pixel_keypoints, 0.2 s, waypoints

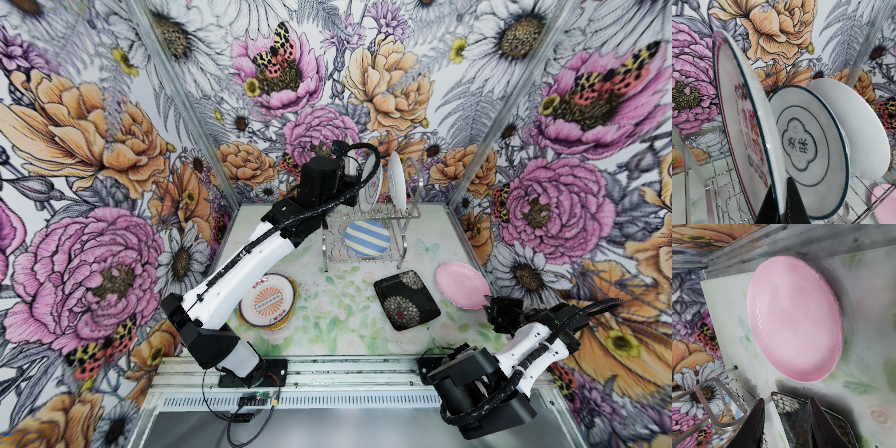R 485 250 661, 5 -7 100, -7 99 7, 31. L 42 -124 567, 47 -50 73, 88 28 -37, 6. Camera 796, 0 -65 -76

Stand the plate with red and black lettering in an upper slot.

R682647500652607501650626500 L494467530518441527512439521
